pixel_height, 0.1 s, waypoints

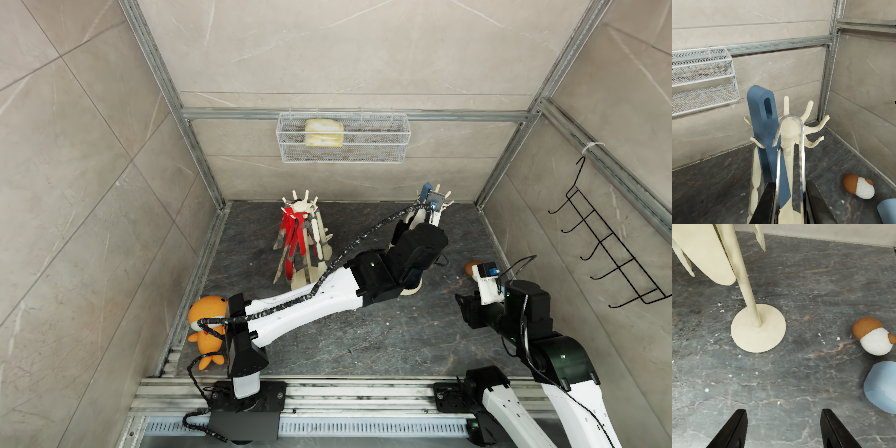R 345 651 306, -13 64 76, 98 -1 17, 50. L 210 466 407, 44 17 88, 89 1 -45, 18. Camera 885, 1 77 64, 100 -1 0

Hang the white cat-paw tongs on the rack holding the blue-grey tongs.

R468296233500500500501 L425219407500501501482
